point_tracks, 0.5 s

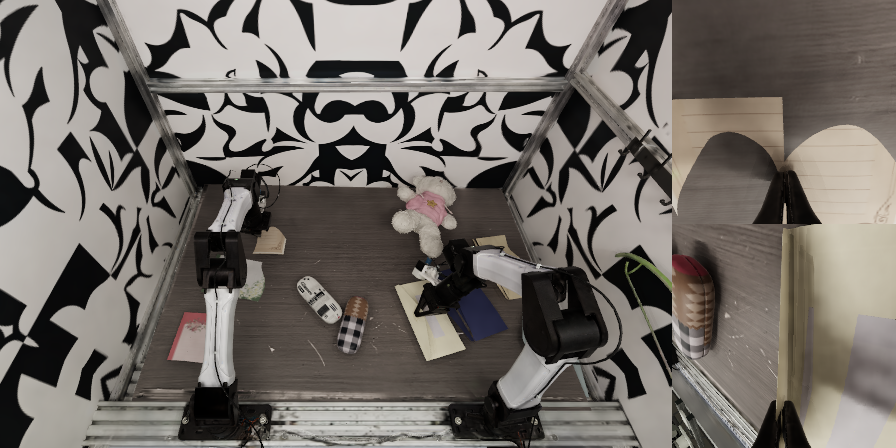R 224 237 904, -56 63 54, 78 20 59, 1. L -255 32 1105, -2 52 85, 100 8 -2, 0. Camera 904, 1 -62 -78
0: (452.8, 288.6, 0.840)
1: (417.0, 312.0, 0.898)
2: (421.9, 312.4, 0.910)
10: (251.0, 213.7, 1.002)
11: (261.2, 233.9, 1.104)
12: (255.1, 233.4, 1.105)

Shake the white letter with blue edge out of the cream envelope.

0: (467.0, 275.0, 0.787)
1: (424.4, 297.5, 0.842)
2: (428.9, 298.8, 0.854)
10: (224.2, 216.2, 1.005)
11: (234.2, 236.2, 1.107)
12: (228.2, 235.4, 1.107)
